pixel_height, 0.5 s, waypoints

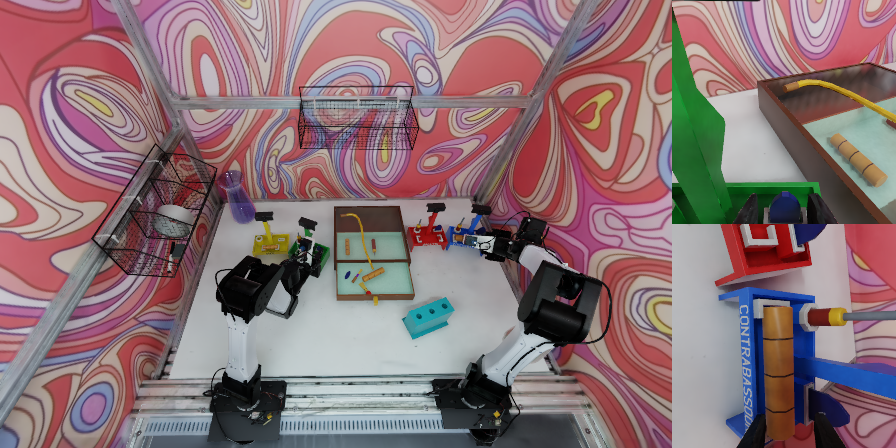R 497 781 570, -19 66 73, 18 -70 69, 28. L -74 806 553, 42 13 90, 91 -2 -42, 26. Camera 885, -1 77 64, 100 1 0

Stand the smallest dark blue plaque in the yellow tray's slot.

R481240106500500500499 L314253092500501500499
